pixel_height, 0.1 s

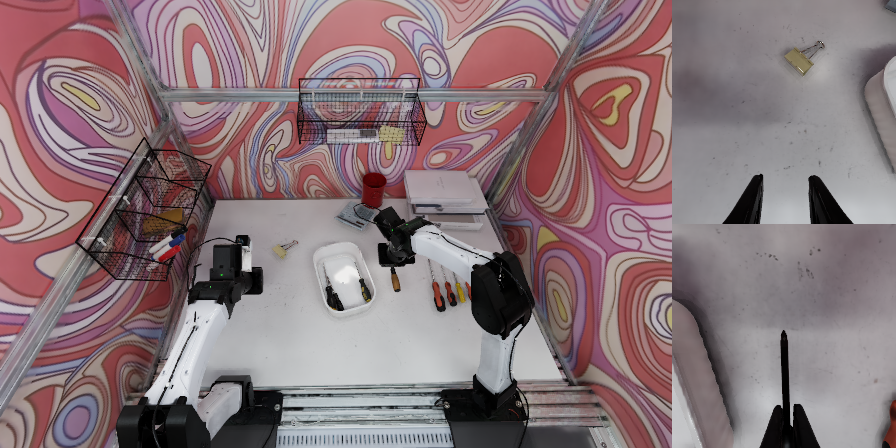R 174 807 518, 1 96 29, 100 -2 2, 7. L -233 734 422, 0 78 63, 100 -1 0, 31. Camera 898, 0 77 64, 100 0 0

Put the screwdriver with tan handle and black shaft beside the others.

R399255105509498505493 L253276164500500500499
